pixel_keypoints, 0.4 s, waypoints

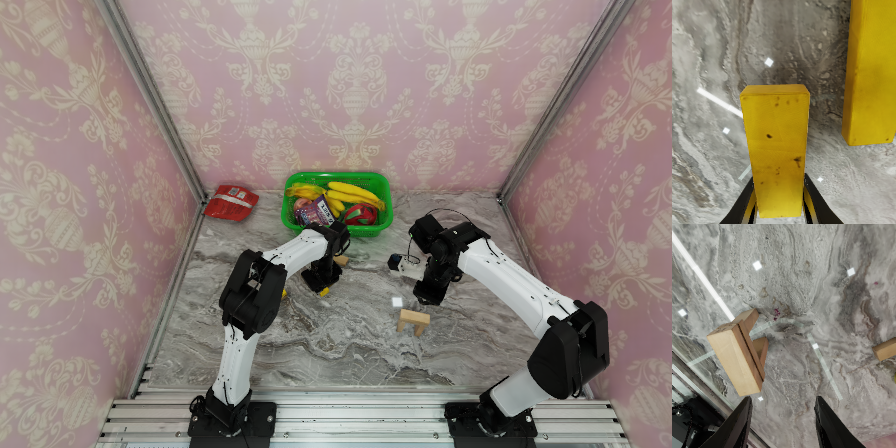R 229 177 808, -2 60 80, 48 -69 53, 48. L -43 192 950, -4 66 75, 81 -42 41, 29. Camera 897, 0 -62 -78

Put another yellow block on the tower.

R610549549589600542605572538 L473546467479577467473583480
